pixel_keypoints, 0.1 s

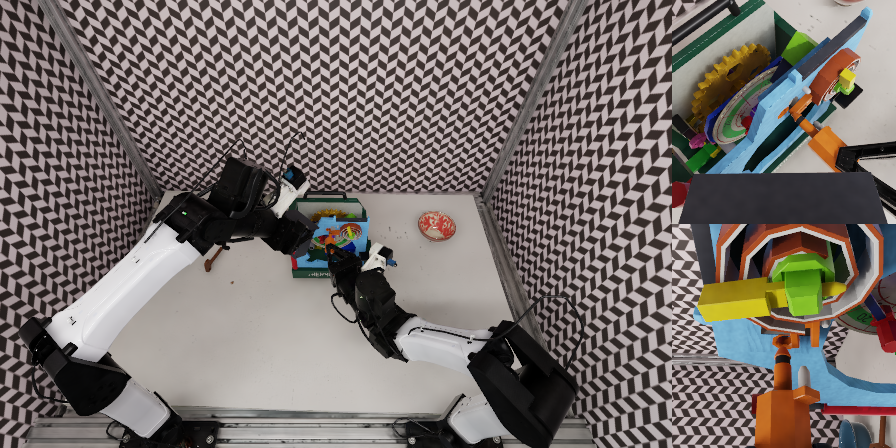R -11 63 786, -46 -64 61, 9 65 75, 20. L -85 1 710, 51 5 86, 72 53 -45, 74. Camera 870, 0 -64 -77

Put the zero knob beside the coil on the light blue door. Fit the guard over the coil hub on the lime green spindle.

R520599505494537515494545496 L418496500468511513451490487
